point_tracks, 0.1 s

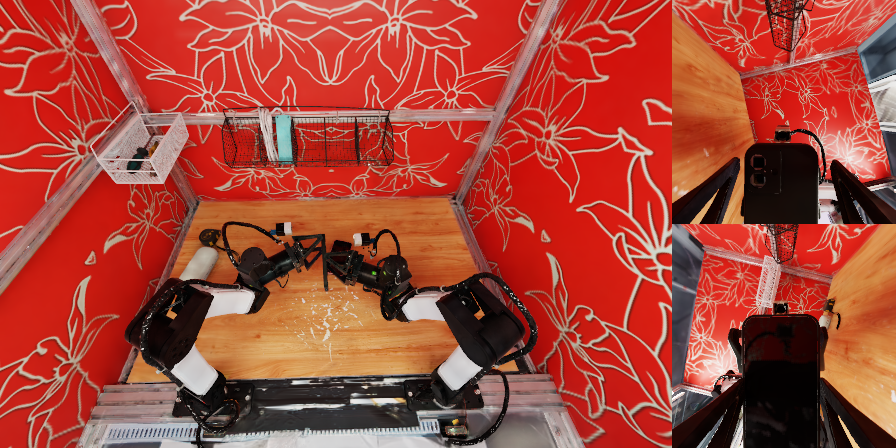R -18 103 771, -94 -31 15, 0 45 90, 74. L -49 60 788, 87 -44 21, 1 -42 -91, 92. Camera 866, 0 -65 -76
0: (370.6, 275.7, 0.753)
1: (329.1, 255.3, 0.729)
2: (329.6, 266.3, 0.813)
10: (280.1, 265.0, 0.763)
11: (317.6, 237.5, 0.738)
12: (319.6, 251.5, 0.839)

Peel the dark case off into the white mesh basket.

0: (370.6, 275.7, 0.753)
1: (329.2, 257.9, 0.747)
2: (329.5, 264.1, 0.795)
10: (283.0, 267.1, 0.763)
11: (320.5, 239.4, 0.739)
12: (322.0, 253.3, 0.841)
